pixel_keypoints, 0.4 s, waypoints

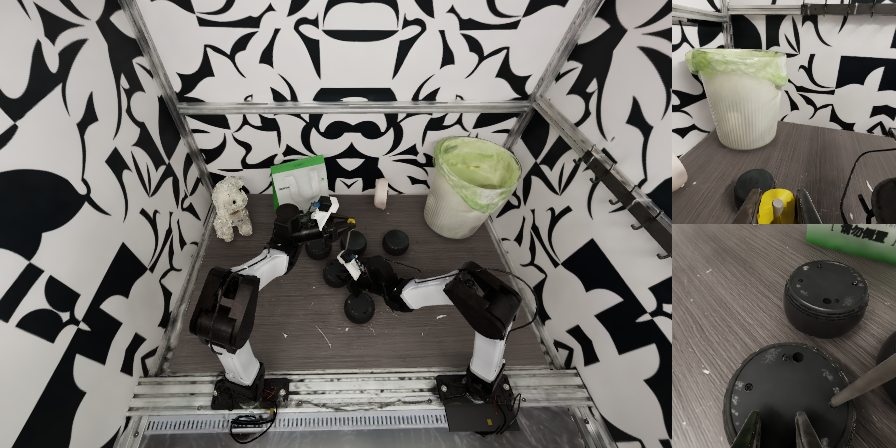R 21 166 948, -69 -10 71, 61 -61 51, 22. L 41 -3 813, 97 -19 17, 25 75 -62, 22. Camera 898, 2 -63 -78

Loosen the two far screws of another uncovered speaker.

R535591502505585507511575502 L473526499512507530509501512
